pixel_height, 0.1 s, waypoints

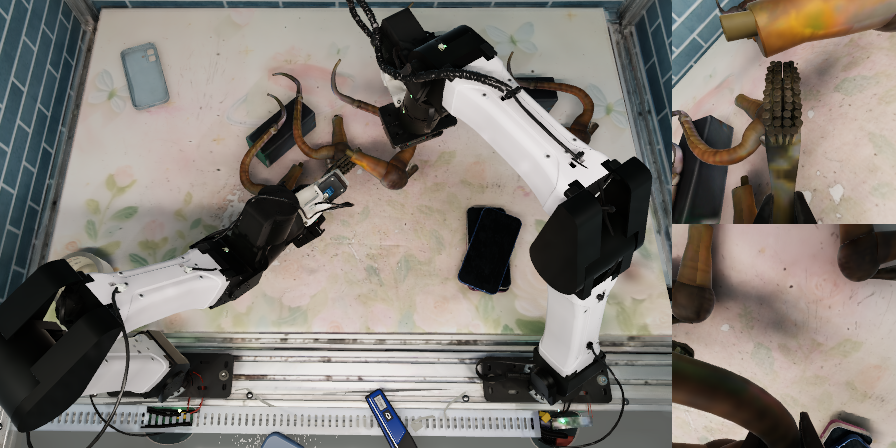R 109 702 402, -2 98 18, 93 -5 36, 20. L -45 754 329, 43 51 74, 62 43 -66, 14. Camera 843, -1 94 34, 100 1 0

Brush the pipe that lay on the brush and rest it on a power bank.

R398119153511509512480 L321196085511504508486
